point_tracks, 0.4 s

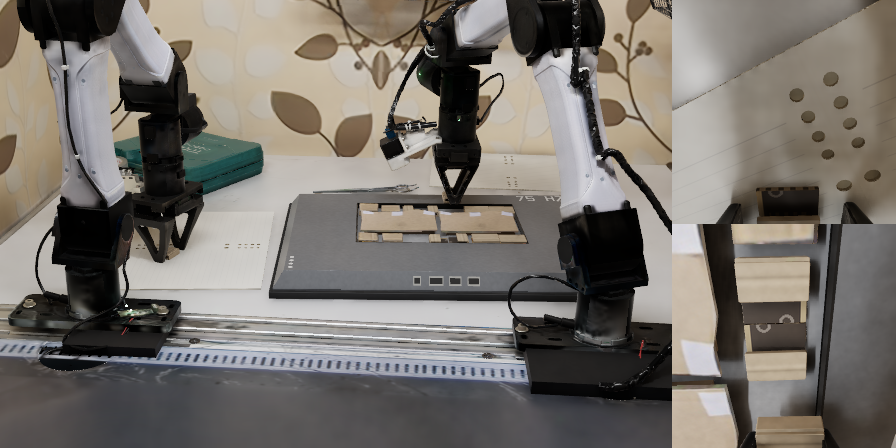R 182 -49 1419, 0 92 40, 3 -40 92, 26. L -242 34 1333, 1 93 35, 45 -32 84, 47. Camera 534, 0 -93 -37
0: (457.8, 117.5, 1.371)
1: (454.8, 197.6, 1.398)
2: (452.2, 186.7, 1.440)
10: (163.3, 168.5, 1.290)
11: (183.3, 239.6, 1.361)
12: (155.6, 255.5, 1.305)

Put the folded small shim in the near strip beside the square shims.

0: (456.9, 129.1, 1.378)
1: (456.0, 209.0, 1.402)
2: (453.4, 199.3, 1.442)
10: (163.3, 168.5, 1.290)
11: (183.3, 239.6, 1.361)
12: (155.5, 255.5, 1.305)
